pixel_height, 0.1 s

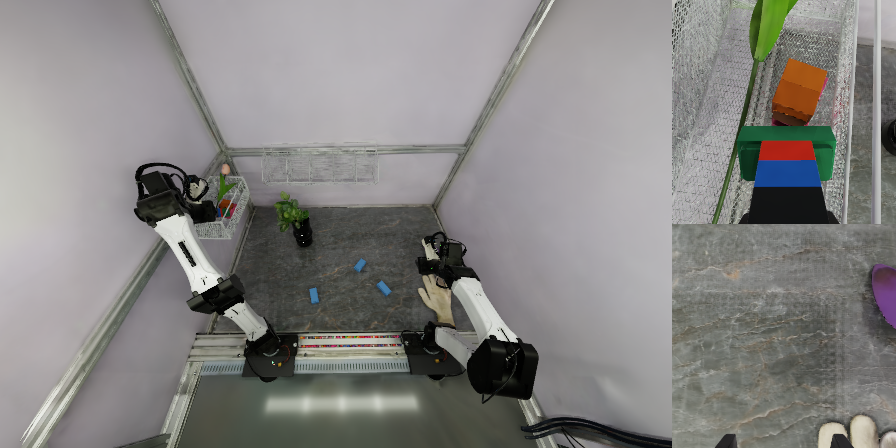R 369 760 408, -6 78 62, 100 0 10, 47. L -439 504 461, -10 75 65, 99 -1 16, 30. Camera 900, 0 78 63, 100 0 0

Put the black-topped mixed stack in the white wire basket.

R422262140500500500501 L210213396500500500486
